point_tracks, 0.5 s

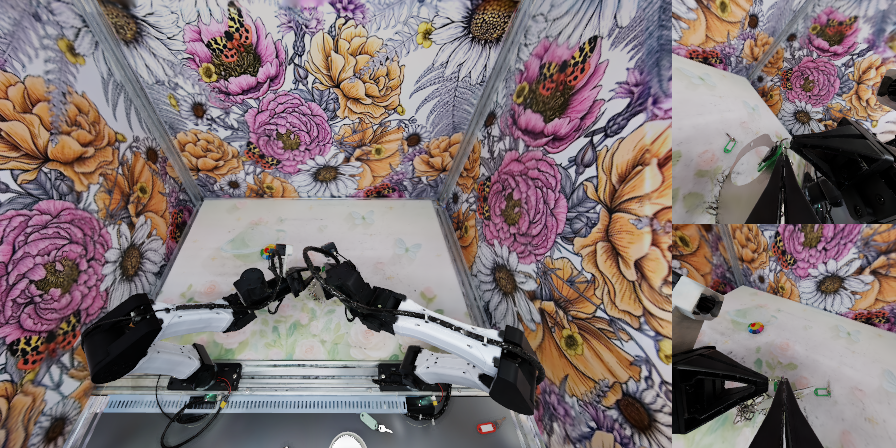R -24 124 745, -42 -33 85, 88 -39 28, 2. L -59 136 757, 88 -35 32, 35 1 -94, 2. Camera 875, 0 -65 -76
0: (346.6, 289.4, 0.644)
1: (324.4, 268.6, 0.742)
2: (331.1, 265.3, 0.748)
10: (276.8, 288.2, 0.719)
11: (316.9, 271.2, 0.747)
12: (314.9, 269.9, 0.768)

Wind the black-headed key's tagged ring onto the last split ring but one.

0: (344.3, 283.6, 0.634)
1: (323.6, 268.1, 0.739)
2: (329.7, 265.0, 0.745)
10: (276.9, 288.1, 0.719)
11: (316.6, 270.7, 0.750)
12: (314.7, 269.5, 0.768)
